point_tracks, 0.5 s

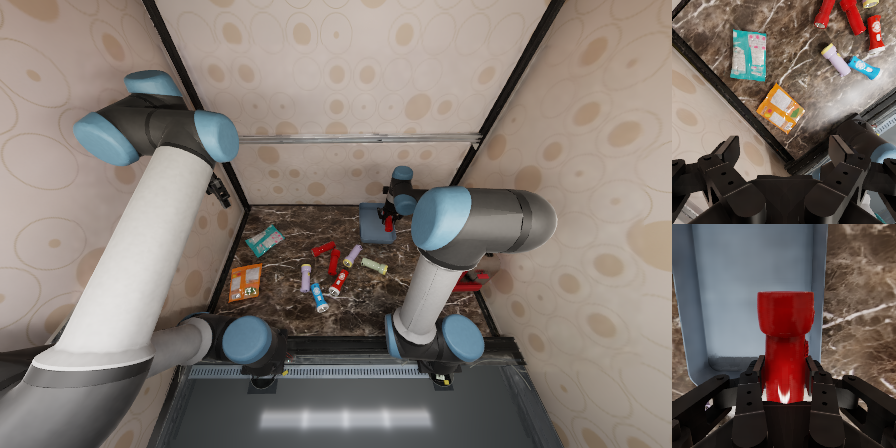R 258 -12 1014, 0 64 77, 100 4 -4, 34. L -344 -75 603, -1 64 77, 77 50 -41, 85. Camera 884, 0 -64 -77
0: (393.7, 204.1, 0.921)
1: (382.9, 221.3, 1.015)
2: (394.0, 221.7, 1.013)
10: (197.5, 162.7, 0.511)
11: (228.2, 206.7, 0.581)
12: (209.0, 190.7, 0.624)

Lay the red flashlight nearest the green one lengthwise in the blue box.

0: (391.9, 209.7, 0.947)
1: (385.0, 226.2, 1.039)
2: (389.0, 226.4, 1.039)
10: (197.5, 162.7, 0.511)
11: (228.2, 206.8, 0.581)
12: (209.1, 190.8, 0.624)
